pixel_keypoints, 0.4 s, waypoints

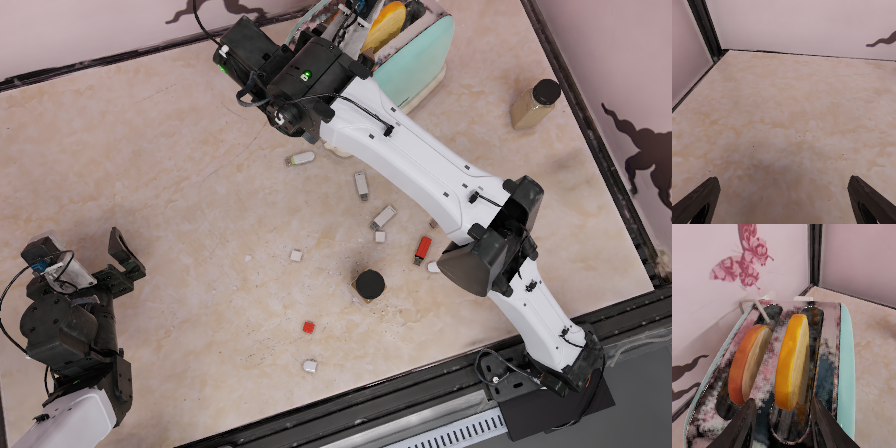R 25 -247 598, 41 -66 63, 83 56 5, 41. L -388 39 670, -38 -73 57, 91 -40 10, 92. Camera 750, 1 -22 -97

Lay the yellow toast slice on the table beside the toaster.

R492279539511211541544245536
